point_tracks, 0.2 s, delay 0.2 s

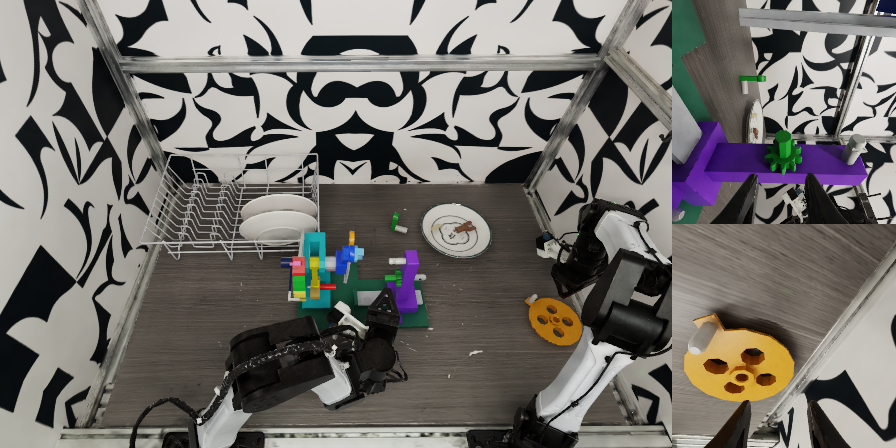R 558 156 911, 15 70 70, 90 -38 19, 40. L 112 165 851, 24 -74 63, 1 -64 -76, 32. Camera 887, 1 -63 -78
0: (585.3, 257.2, 0.827)
1: (560.0, 294.8, 0.905)
2: (579.9, 284.2, 0.916)
10: (377.0, 348.9, 0.776)
11: (387.4, 291.9, 0.831)
12: (384.8, 303.6, 0.871)

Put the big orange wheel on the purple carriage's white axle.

0: (576.8, 258.6, 0.816)
1: (543.5, 285.9, 0.914)
2: (570.6, 288.2, 0.903)
10: (377.0, 348.8, 0.776)
11: (387.5, 291.9, 0.831)
12: (384.8, 303.7, 0.871)
